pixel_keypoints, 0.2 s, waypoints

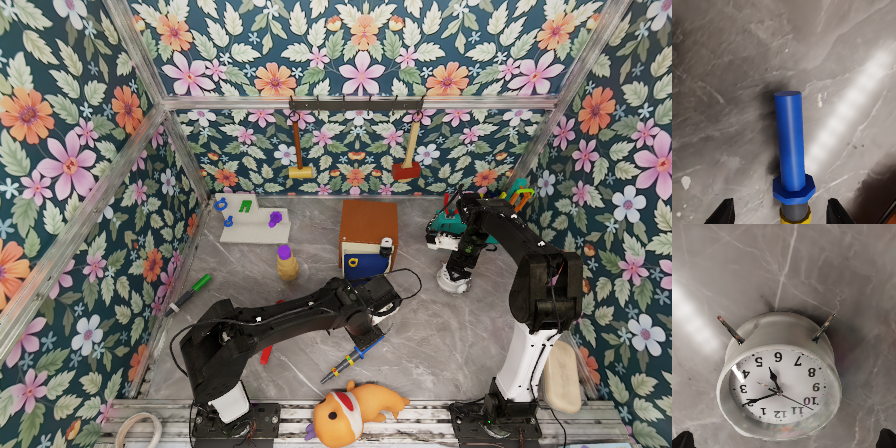R 363 123 935, 1 64 77, 50 -67 55, 93. L 75 277 802, 24 54 81, 52 63 -58, 48. Camera 889, -1 -64 -77

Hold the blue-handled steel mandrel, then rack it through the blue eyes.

R635526500616585497627539502 L526645507536682511522653502
